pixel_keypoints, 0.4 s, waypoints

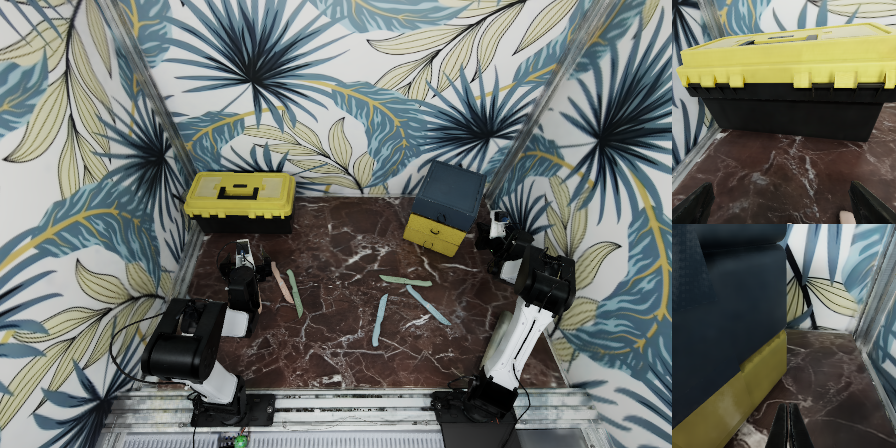R 512 5 1068, -15 -62 77, 99 -10 11, 2. L -273 93 915, -25 -62 74, 97 -10 23, 93. Camera 902, 1 -62 -78

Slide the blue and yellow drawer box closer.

R661537503641503504644502503
